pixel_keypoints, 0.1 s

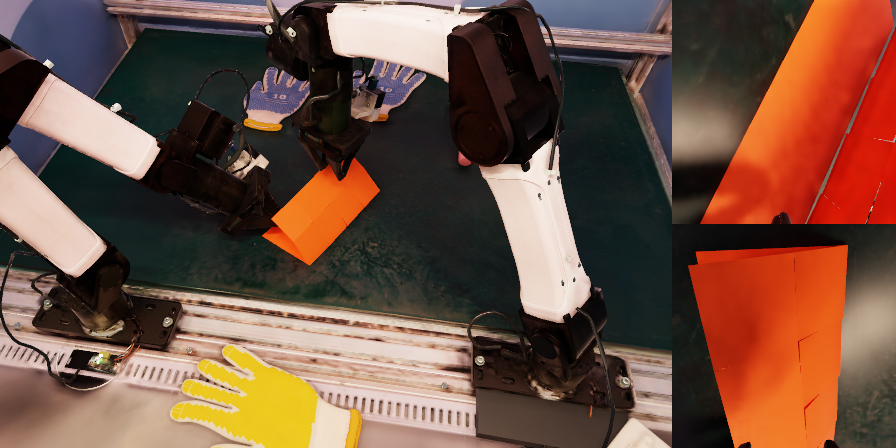R -7 -90 791, 1 63 77, 78 48 -40, 33. L -86 -7 818, 74 37 56, 67 -51 -55, 0. Camera 657, -1 -63 -78

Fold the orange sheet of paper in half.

R497313485484396488513420485 L358438512427484506421492507
